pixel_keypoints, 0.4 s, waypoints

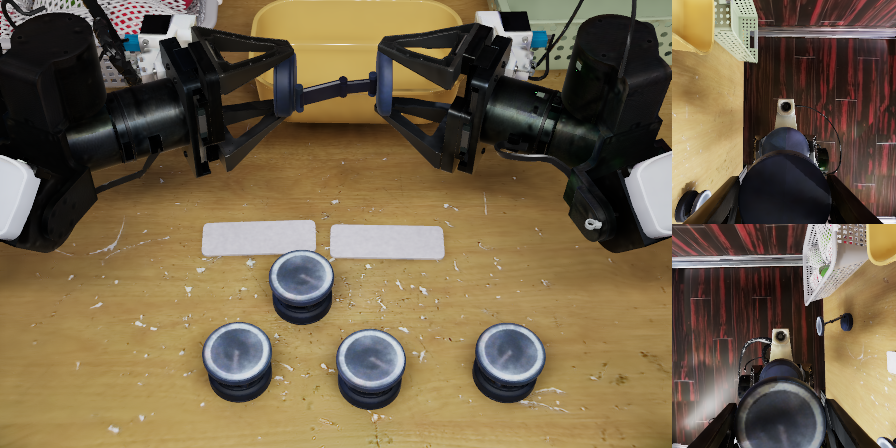R 48 -123 754, -91 -32 27, 0 64 77, 61. L -48 -119 750, 91 -30 29, 3 -65 -76, 59. Camera 726, 0 -63 -78

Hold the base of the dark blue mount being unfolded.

R694337502557252520554306478 L301333505436198490440346518
